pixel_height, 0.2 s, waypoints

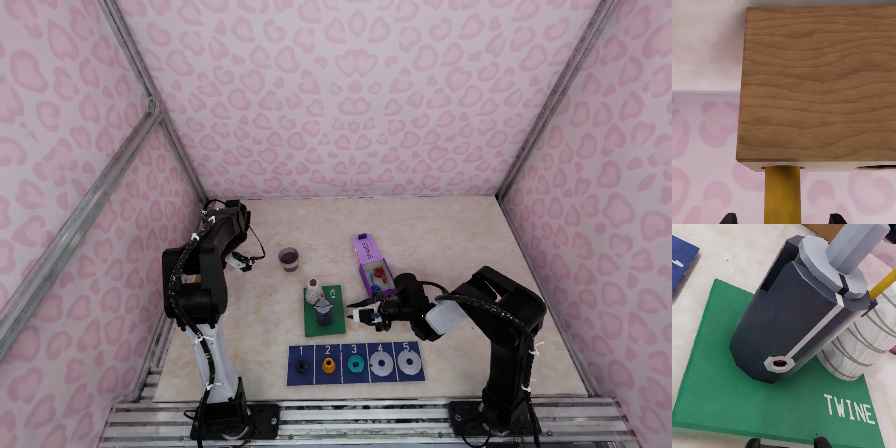R 38 836 375, -92 37 13, -7 -50 86, 25. L -399 776 498, -70 71 -5, 5 -1 -100, 44. Camera 884, -1 77 64, 100 1 0

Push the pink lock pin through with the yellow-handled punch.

R352311047500500500499 L203263110501500500499
